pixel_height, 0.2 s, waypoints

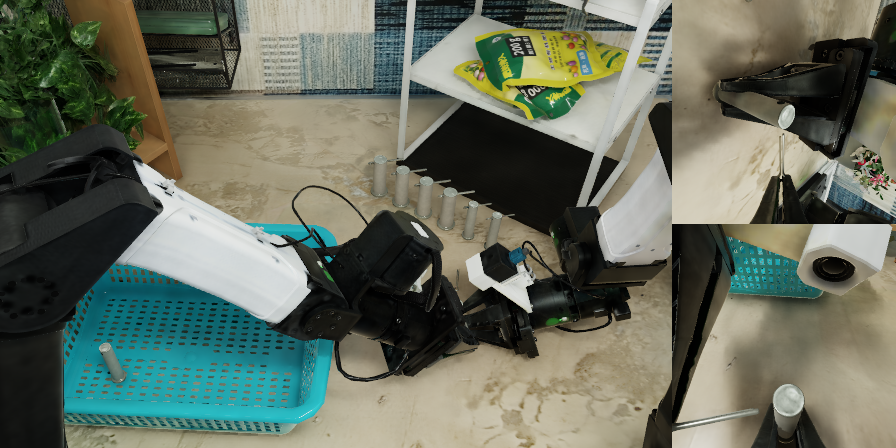R 135 692 491, -94 34 -2, -3 -1 100, 13. L 137 647 435, 74 65 17, 64 -76 13, 5. Camera 713, -1 72 69, 100 2 0

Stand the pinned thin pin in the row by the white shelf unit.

R456326018499500498487 L464339065496495500495
